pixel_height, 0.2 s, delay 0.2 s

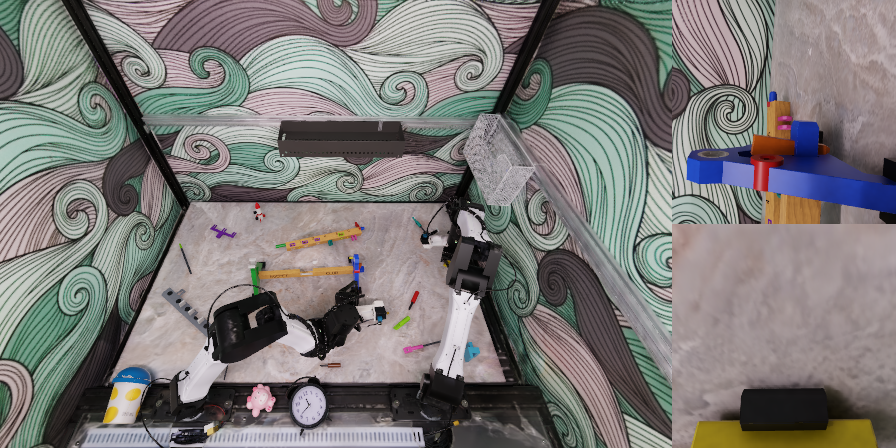R 422 874 589, 12 99 -5, 38 0 92, 64. L 65 821 443, 33 21 92, 7 97 -25, 31. Camera 896, 1 76 65, 100 -1 0

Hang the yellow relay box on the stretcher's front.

R451259022499500500459 L355287075500500500501
